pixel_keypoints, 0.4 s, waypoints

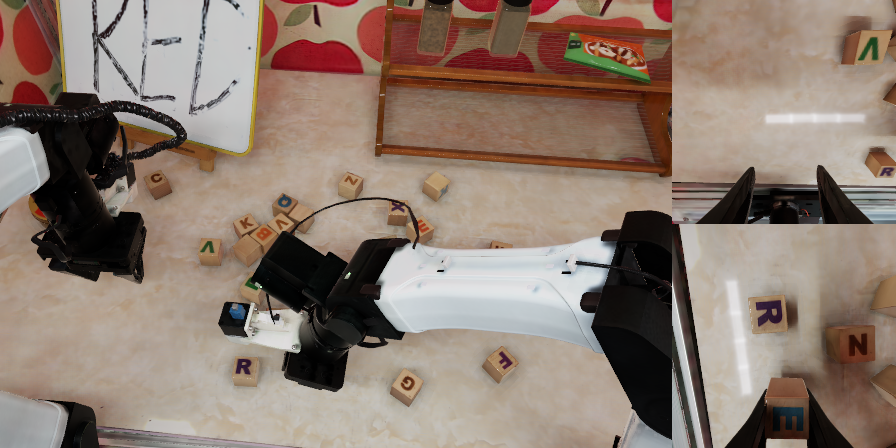R -42 173 702, -32 50 81, 16 -81 56, 29. L -279 62 703, -1 59 81, 100 6 -4, 50. Camera 712, 1 -59 -81

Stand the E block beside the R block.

R485668515451737514454702500 L245488500305575500255570500
